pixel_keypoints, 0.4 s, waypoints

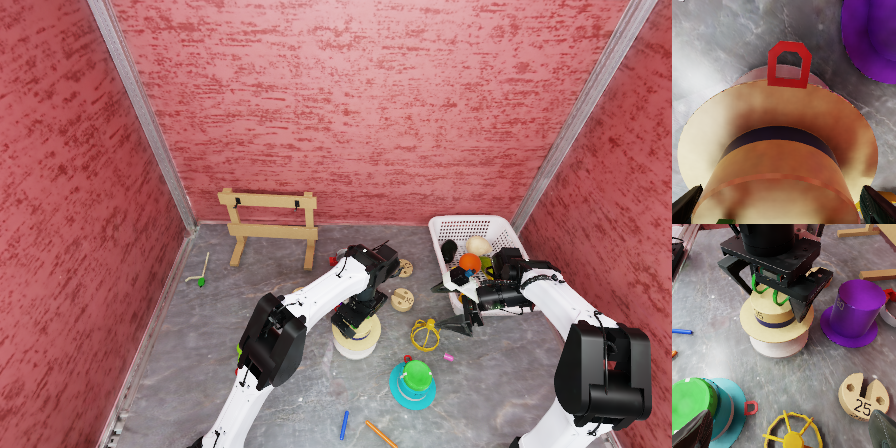R 247 197 807, -87 27 41, 11 -70 70, 90. L 57 250 864, -2 69 72, 67 -52 52, 91. Camera 888, 2 -69 -72

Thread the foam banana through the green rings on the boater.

R657609498605639521604603488 L526600475537615481507662476
